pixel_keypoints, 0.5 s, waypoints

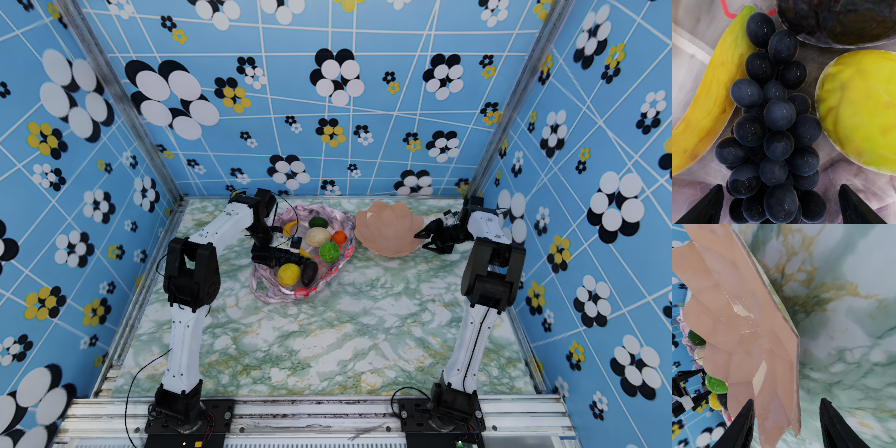R 284 55 1014, -62 22 76, 64 70 32, 46. L -201 101 1002, 19 62 76, -14 79 -60, 81. Camera 888, 0 -64 -77

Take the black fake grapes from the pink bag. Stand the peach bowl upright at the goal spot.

R613517519577518522587535517 L428518521438567525445532516
